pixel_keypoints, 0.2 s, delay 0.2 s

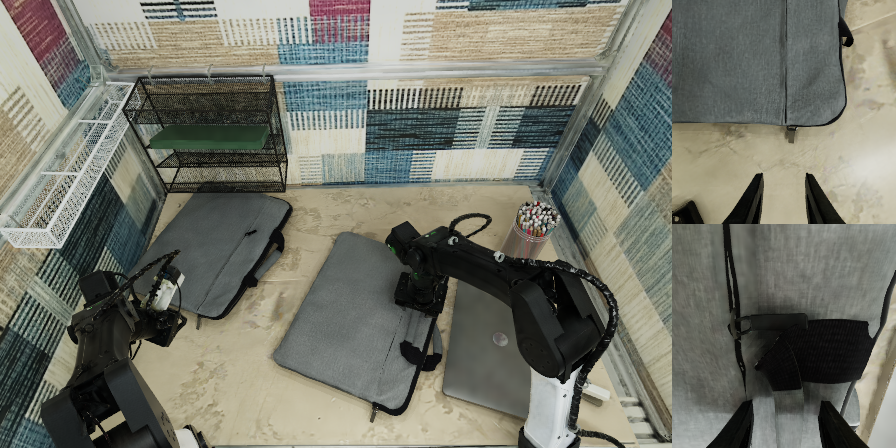R 181 193 914, 3 62 78, 94 26 -24, 45. L -343 203 865, 21 15 97, 94 26 -24, 32. Camera 876, -3 -64 -77

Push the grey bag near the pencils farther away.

R587587504576626498585630509 L303649501353648500330636502
